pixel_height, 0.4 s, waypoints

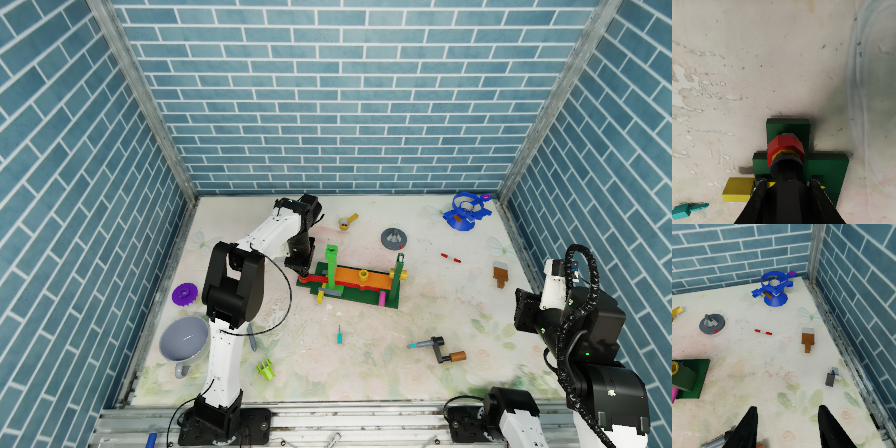R 401 611 319, 16 52 84, 98 -1 -19, 42. L -92 827 516, 1 100 0, 16 0 99, 31. Camera 903, 1 77 64, 100 -1 0

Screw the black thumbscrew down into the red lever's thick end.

R531295292500500500501 L302267079500526500495
